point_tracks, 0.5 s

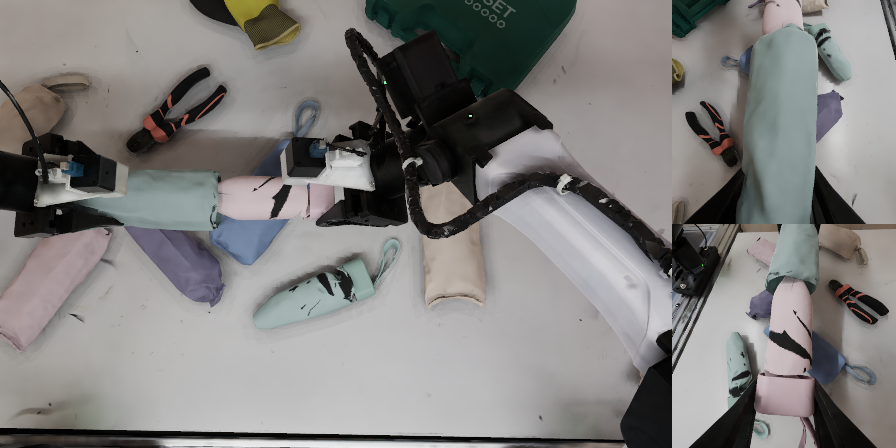R -13 -31 638, -71 26 66, -9 -95 28, 52. L -255 -28 641, 62 13 77, 0 99 -16, 49. Camera 737, 0 -21 -98
0: (408.4, 161.3, 0.559)
1: (327.5, 227.1, 0.628)
2: (322.1, 167.6, 0.648)
10: (-2.7, 179.6, 0.548)
11: (109.8, 229.1, 0.635)
12: (113.9, 170.0, 0.646)

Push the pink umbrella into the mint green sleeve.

0: (395.5, 161.6, 0.560)
1: (314.6, 209.6, 0.634)
2: (312.5, 184.3, 0.643)
10: (-2.7, 179.6, 0.548)
11: (111.0, 211.5, 0.639)
12: (112.7, 187.3, 0.643)
